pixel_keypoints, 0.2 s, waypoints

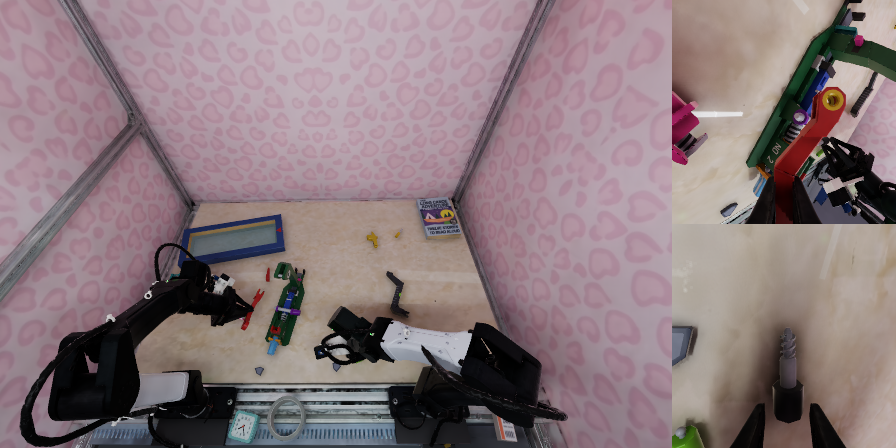R 37 341 832, -22 35 91, -28 -92 29, 32. L -261 257 834, 72 34 61, 61 -73 -31, 13. Camera 884, -2 -64 -77

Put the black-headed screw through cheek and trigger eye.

R523673510513683509509660506 L373619500415626503411632498
